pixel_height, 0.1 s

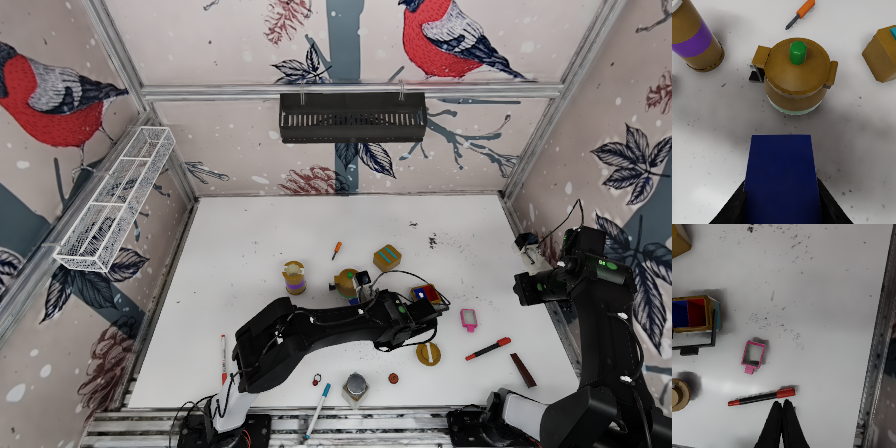R 422 692 375, -7 91 40, 99 0 17, 0. L 60 793 367, -26 75 60, 94 5 35, 41. Camera 883, -1 77 64, 100 1 0

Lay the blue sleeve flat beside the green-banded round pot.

R519289191500500500500 L371318048540505507489
